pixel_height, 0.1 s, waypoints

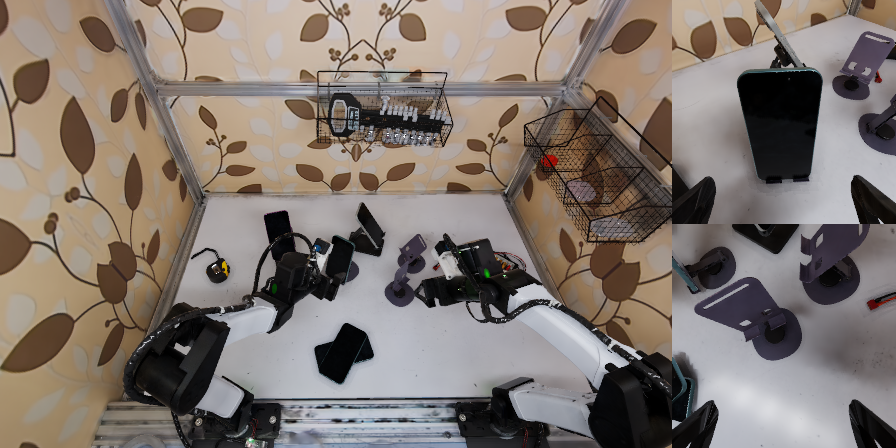R 251 763 438, -36 82 45, 91 22 34, 93. L -23 767 505, 51 46 73, 82 0 -57, 93. Camera 885, 0 76 65, 100 0 0

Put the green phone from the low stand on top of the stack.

R433286128507496502501 L328266121503499498501
